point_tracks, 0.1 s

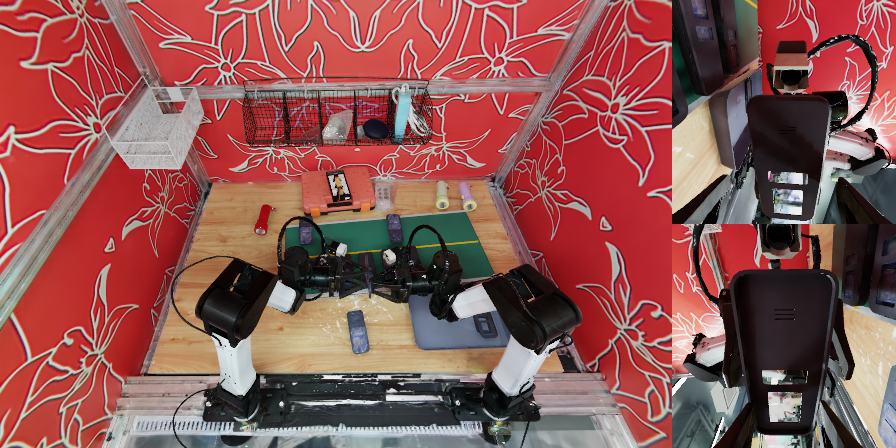R 100 160 791, -100 6 2, 5 67 74, 46. L 69 146 809, 100 2 1, 2 -65 -76, 76. Camera 864, -2 -61 -79
0: (420.0, 282.8, 0.788)
1: (374.5, 278.4, 0.766)
2: (373.6, 291.5, 0.815)
10: (317.0, 277.4, 0.808)
11: (363.3, 268.7, 0.773)
12: (360.3, 287.1, 0.845)

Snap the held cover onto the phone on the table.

0: (419.7, 282.0, 0.786)
1: (373.8, 281.0, 0.780)
2: (373.3, 284.8, 0.796)
10: (318.7, 274.6, 0.805)
11: (364.8, 265.0, 0.765)
12: (362.9, 282.6, 0.841)
